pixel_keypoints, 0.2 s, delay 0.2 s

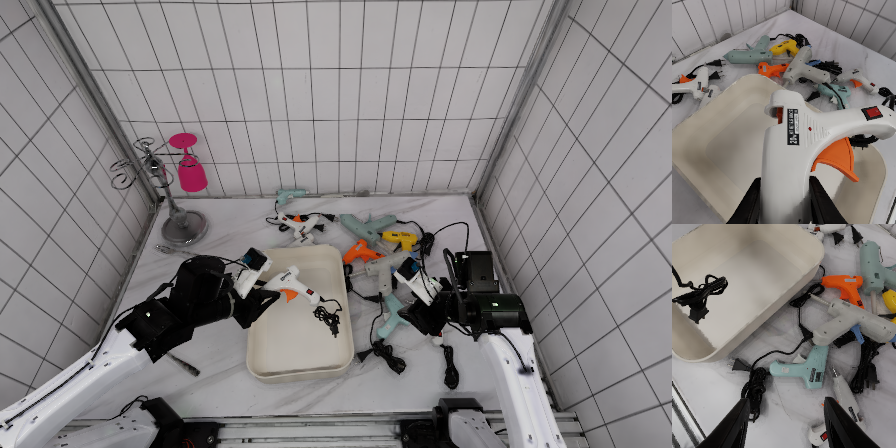R 161 173 751, -49 15 86, 64 -60 48, 55. L -143 147 749, 63 -4 78, 69 50 -53, 33. Camera 891, -1 -65 -76

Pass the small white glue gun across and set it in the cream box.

R623647519571653526596623523 L393668540436639562429633536
